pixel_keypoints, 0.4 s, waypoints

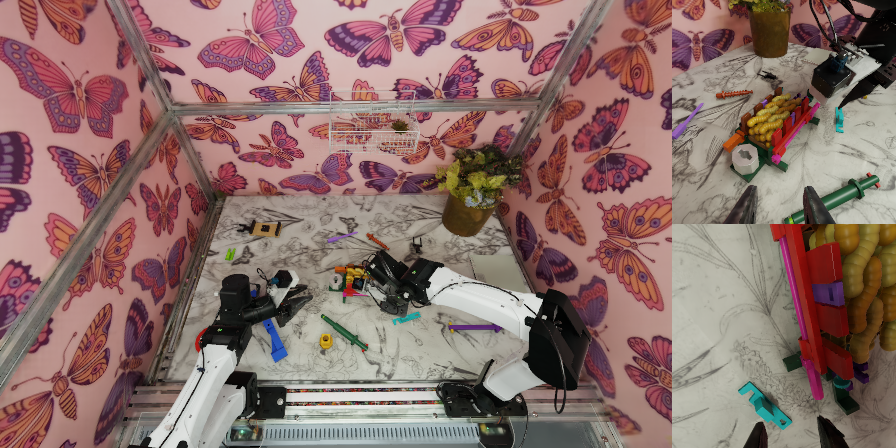R 154 213 827, -3 37 93, 27 -89 36, 29. L -81 182 762, 84 -20 51, 50 66 -57, 32. Camera 885, -2 -63 -78

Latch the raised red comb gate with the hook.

R565603500564639479561608495 L425627499474613503466594497
